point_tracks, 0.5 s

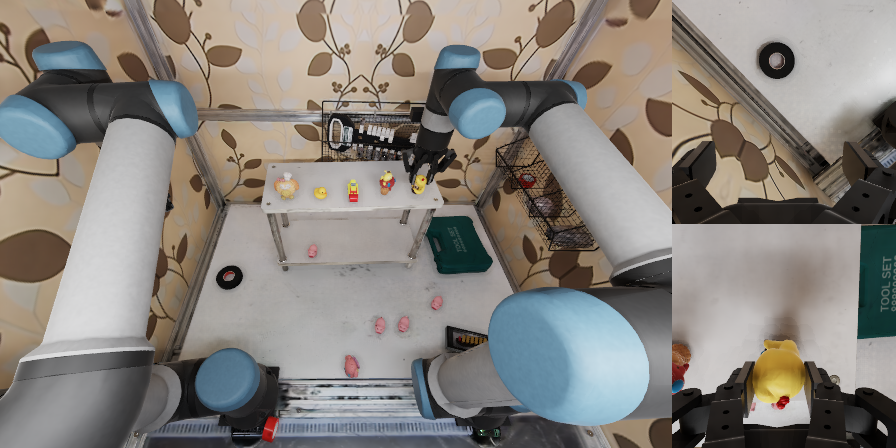R 227 -124 734, -1 65 76, 100 0 1, 33. L -405 -60 628, -1 66 75, 73 52 -45, 85. Camera 880, 1 -65 -76
0: (433.5, 137.9, 0.643)
1: (411.1, 177.7, 0.734)
2: (431.0, 177.7, 0.734)
10: (129.8, 153.1, 0.538)
11: (169.6, 209.2, 0.605)
12: (149.3, 187.4, 0.652)

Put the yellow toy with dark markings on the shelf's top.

0: (432.9, 139.6, 0.646)
1: (416.9, 179.1, 0.737)
2: (424.4, 179.1, 0.737)
